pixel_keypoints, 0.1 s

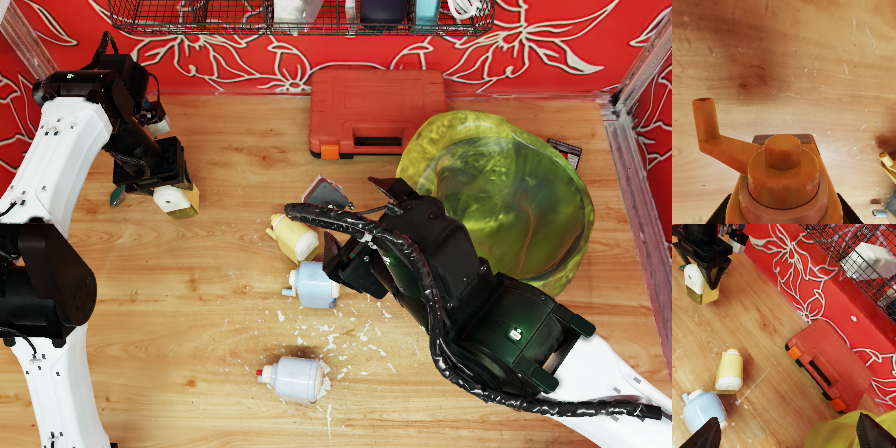R 21 -13 589, -43 -47 77, 62 -77 -13, 76. L -270 -61 854, 18 40 90, 98 -18 -12, 46. Camera 838, -2 -47 -89

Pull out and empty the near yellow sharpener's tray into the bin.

R588565508500539503555437513 L298377553331433554320432546
